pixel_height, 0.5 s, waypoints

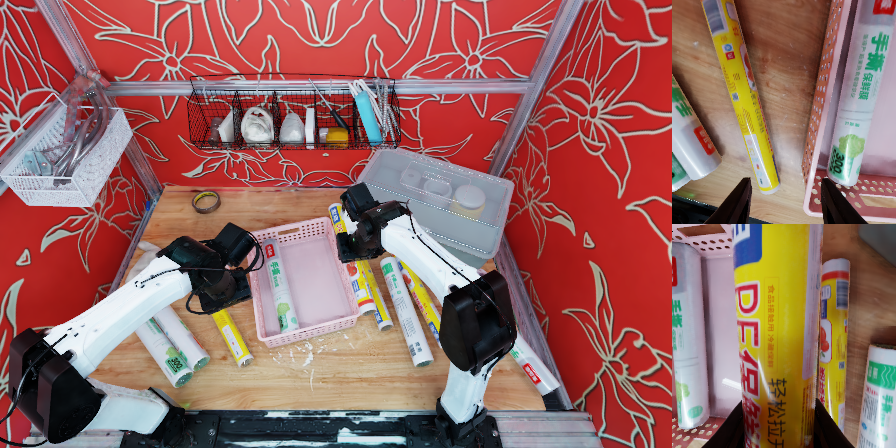R 30 718 504, -25 92 31, 95 17 27, 39. L -243 723 382, -4 97 23, 92 -5 39, 51. Camera 874, 0 77 64, 100 1 0

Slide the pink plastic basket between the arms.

R350254156500500500486 L205287162498474505511
